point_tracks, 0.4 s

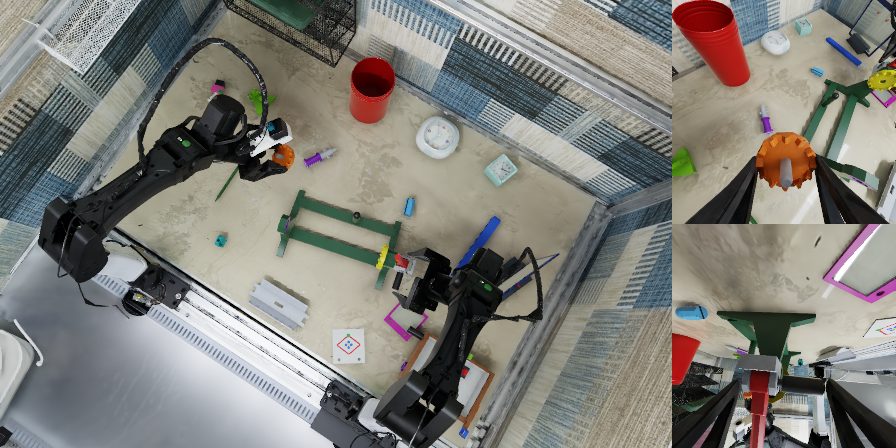R 156 114 1068, -56 -16 81, -38 92 -8, 90. L -127 -146 1055, 71 5 70, 23 93 -30, 56. Camera 1189, 0 -18 -98
0: (446.3, 289.9, 0.971)
1: (414.9, 252.3, 1.072)
2: (396.8, 298.1, 1.064)
10: (231.2, 148.7, 0.971)
11: (281.6, 173.2, 1.043)
12: (275.0, 142.5, 1.067)

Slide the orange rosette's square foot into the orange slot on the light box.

0: (446.1, 289.5, 0.970)
1: (415.1, 251.6, 1.071)
2: (396.4, 297.3, 1.063)
10: (226.7, 142.0, 0.942)
11: (280.3, 156.5, 1.012)
12: (277.8, 141.5, 1.021)
